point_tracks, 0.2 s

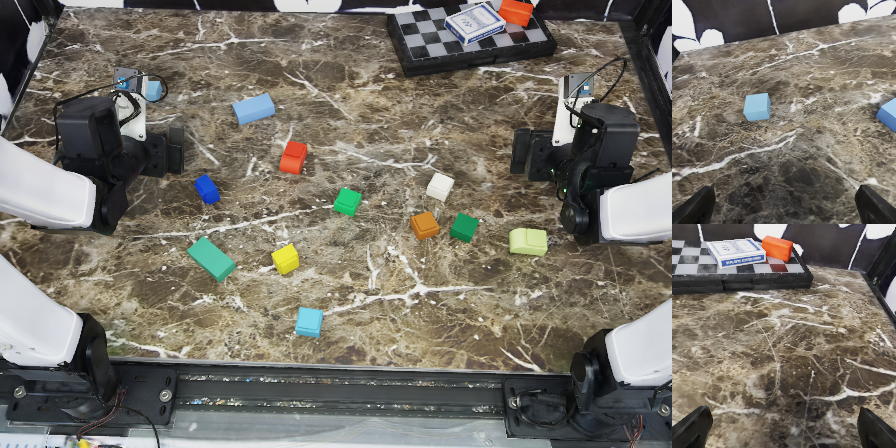R 325 -133 793, 11 -53 84, 99 0 -13, 93. L -288 -145 810, 0 -53 85, 98 15 9, 93. Camera 689, 0 -52 -86
0: (575.5, 170.9, 0.693)
1: (514.9, 135.6, 0.801)
2: (594.1, 133.9, 0.786)
10: (119.4, 162.8, 0.709)
11: (184.3, 134.7, 0.816)
12: (108.9, 122.3, 0.805)

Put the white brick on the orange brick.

0: (578.0, 168.9, 0.685)
1: (529.0, 137.1, 0.794)
2: (582.0, 135.6, 0.784)
